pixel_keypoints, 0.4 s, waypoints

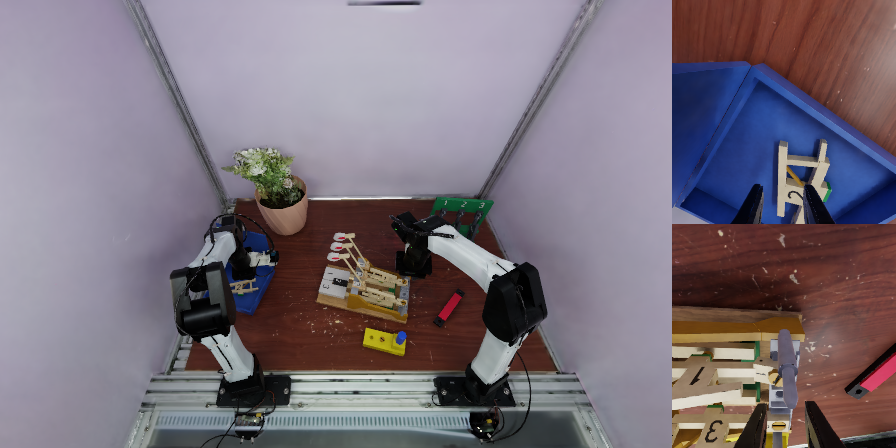R 233 168 863, 4 62 78, 98 11 -14, 24. L -295 170 924, 4 56 83, 25 80 -55, 24. Camera 884, -1 -64 -77

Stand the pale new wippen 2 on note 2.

R579548500567576499577579501 L403548504416580505415563505
